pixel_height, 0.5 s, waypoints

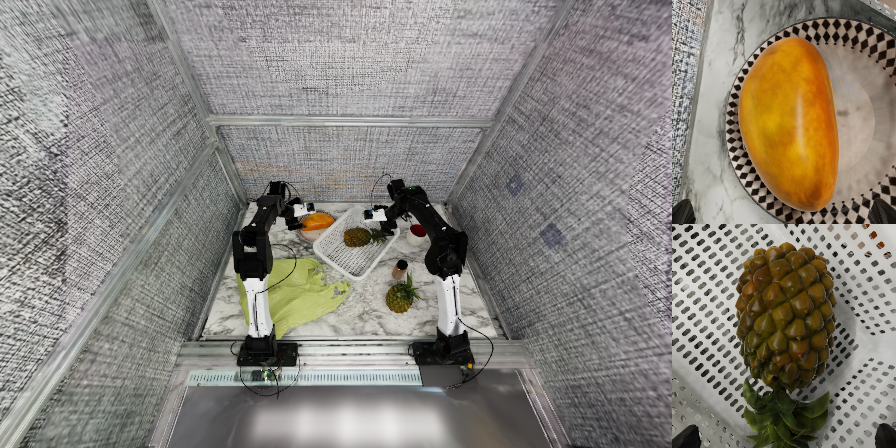R 183 736 599, -47 88 9, -15 -18 97, 92. L -146 752 667, 50 76 41, 13 40 -91, 92. Camera 882, 1 77 64, 100 -1 0

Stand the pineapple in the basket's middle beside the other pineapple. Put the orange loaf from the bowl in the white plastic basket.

R369234081500503495501 L304220103484489486501
